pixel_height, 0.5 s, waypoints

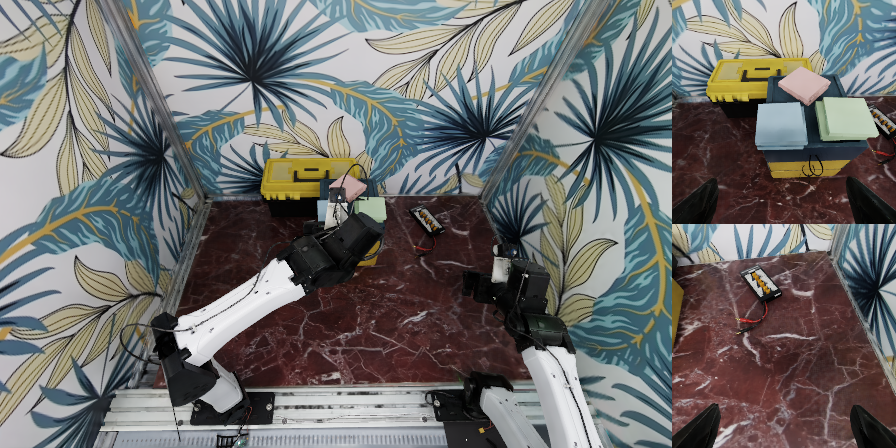R 402 676 366, 11 62 78, 99 0 -13, 94. L 10 540 426, -3 46 89, 100 1 2, 93. Camera 882, 2 78 62, 100 -2 0

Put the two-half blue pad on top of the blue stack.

R485277206500500500499 L336225339500498502501
